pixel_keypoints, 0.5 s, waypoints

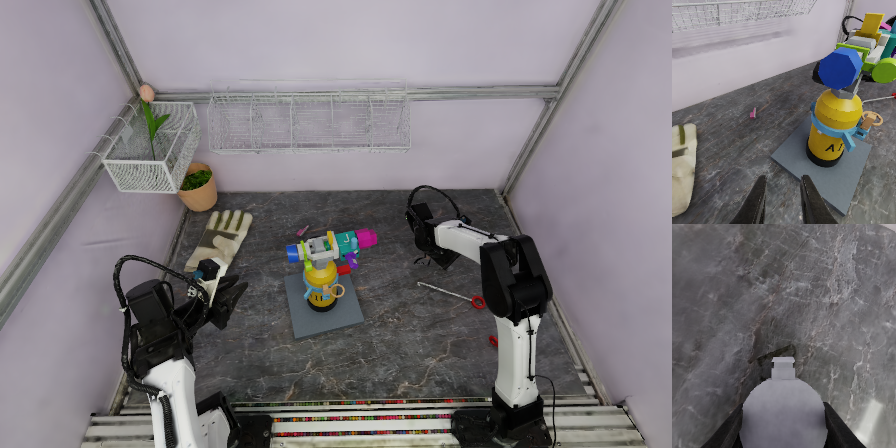R 332 88 1002, 54 24 81, 55 62 -55, 54. L -215 132 731, 56 -41 72, 81 47 -36, 23. Camera 878, 0 -63 -77

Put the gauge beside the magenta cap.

R598528485605534476613545499 L357637497411594496399580491
